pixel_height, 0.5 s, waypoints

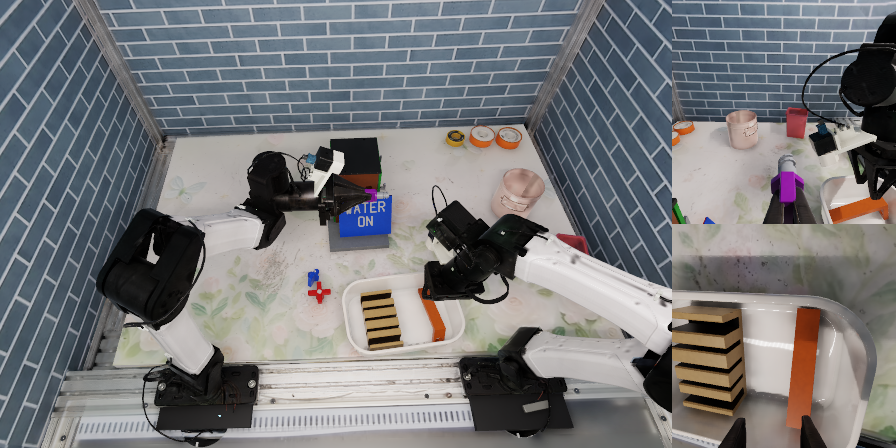R 183 722 326, -26 96 7, 96 24 15, 33. L 42 583 472, 100 0 2, 2 -3 -100, 8. Camera 836, -2 82 57, 100 2 0

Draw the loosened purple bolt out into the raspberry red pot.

R424239205540468582504 L369193256502500500493
